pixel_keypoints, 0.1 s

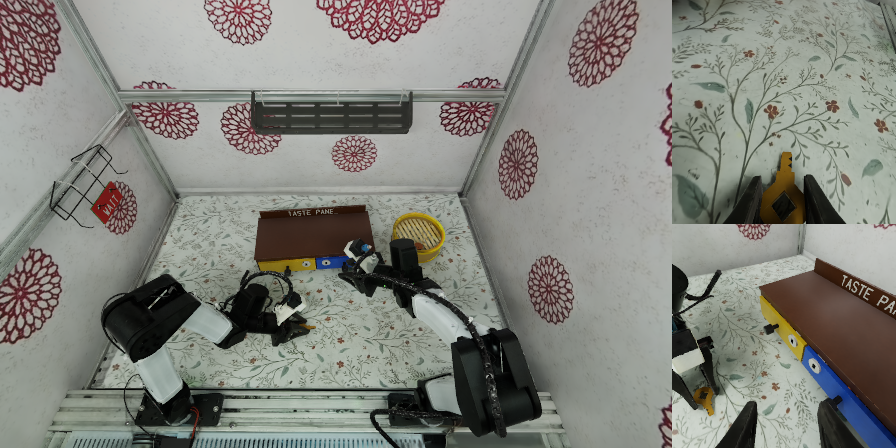R 30 122 842, -80 -7 59, 47 -68 56, 41. L -94 295 897, 84 24 48, 28 58 -77, 30. Camera 894, -1 -64 -77

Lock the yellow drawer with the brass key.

R551578500505583497517553503 L430640484472642494468628485
